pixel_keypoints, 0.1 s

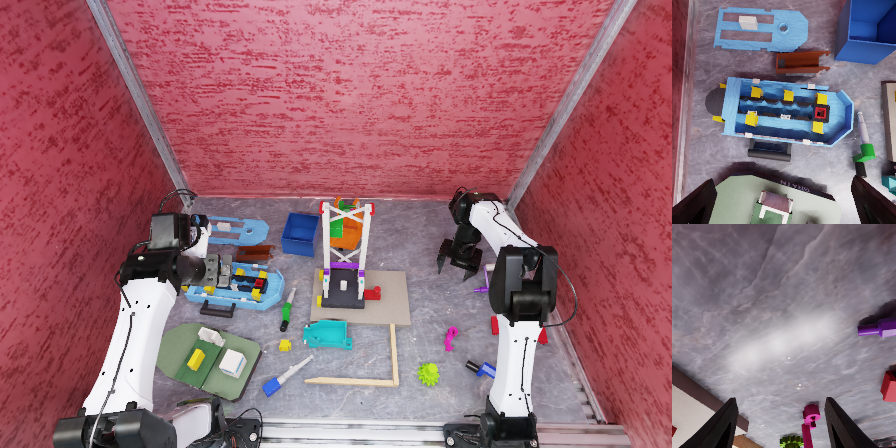R 329 139 960, -4 77 64, 90 30 -30, 63. L -293 105 784, 0 14 99, 100 1 0, 97. Camera 898, 1 -65 -76

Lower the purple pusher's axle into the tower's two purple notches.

R642525483619564495655569491 L351568500399569500348568500
